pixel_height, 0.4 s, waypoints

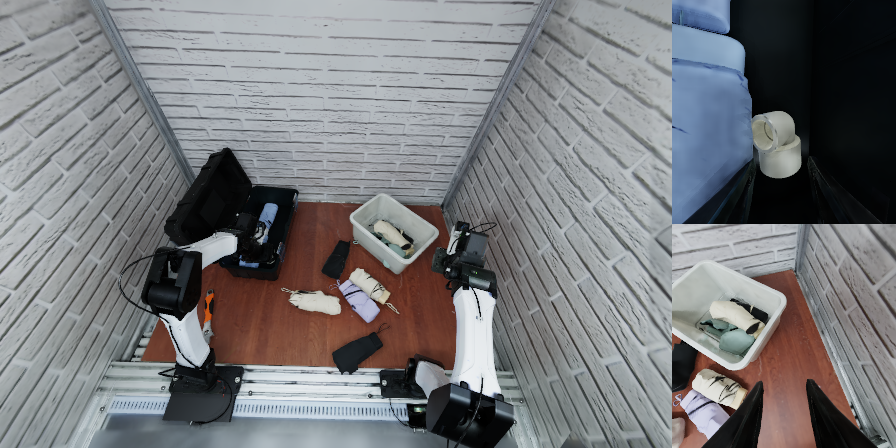R 348 665 410, 20 73 66, 96 -1 -28, 45. L -243 870 529, 27 92 29, 96 -25 -11, 52. Camera 915, 2 78 63, 100 -3 0

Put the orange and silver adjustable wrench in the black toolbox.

R446259250500500500501 L254242153502498502499
